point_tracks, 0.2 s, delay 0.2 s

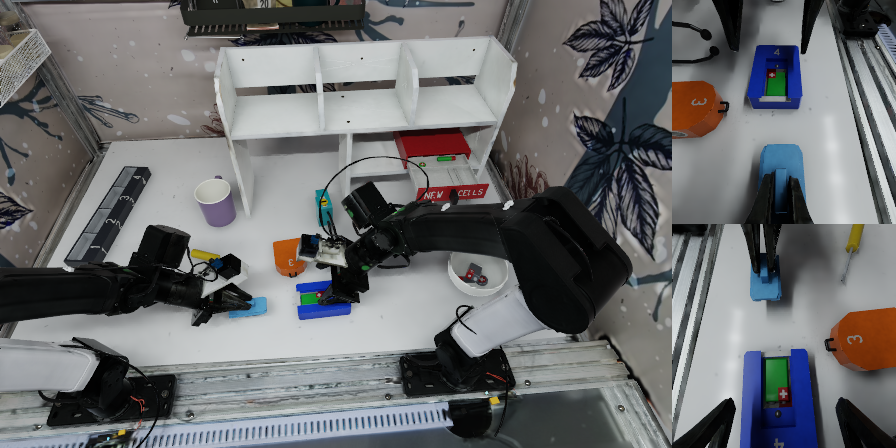R -24 117 749, -66 52 53, -8 -76 65, 77. L -178 154 739, 81 30 50, 14 74 -66, 8. Camera 712, -1 -65 -76
0: (366.6, 253.7, 0.685)
1: (325.4, 304.8, 0.718)
2: (322.4, 262.8, 0.780)
10: (182.5, 289.5, 0.678)
11: (244.7, 309.0, 0.729)
12: (245.0, 296.3, 0.748)

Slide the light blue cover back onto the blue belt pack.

0: (394.0, 259.6, 0.706)
1: (344.5, 310.6, 0.710)
2: (337.0, 260.4, 0.786)
10: (190.0, 286.9, 0.680)
11: (251.4, 304.4, 0.735)
12: (251.5, 295.5, 0.748)
